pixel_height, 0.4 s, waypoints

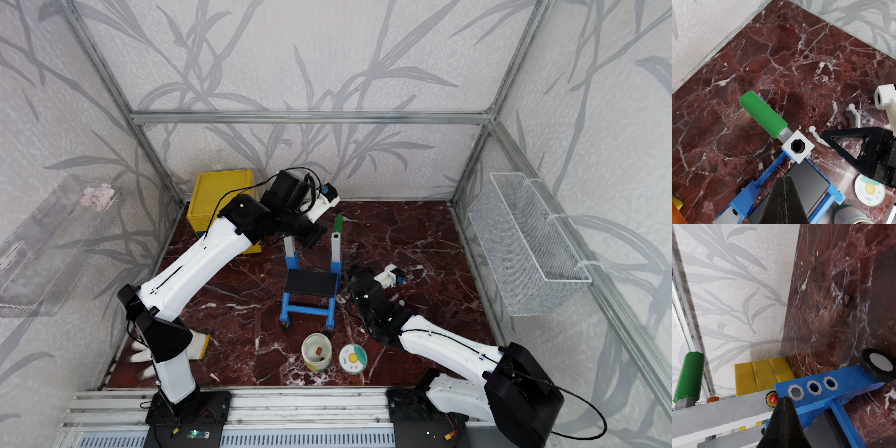R 58 716 431, -18 36 91, 15 93 -34, 0. L -30 588 461, 53 74 41, 62 -1 -78, 0. Camera 903, 1 77 64, 100 -1 0

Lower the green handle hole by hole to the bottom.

R350264184502501518500 L328234307498505504500
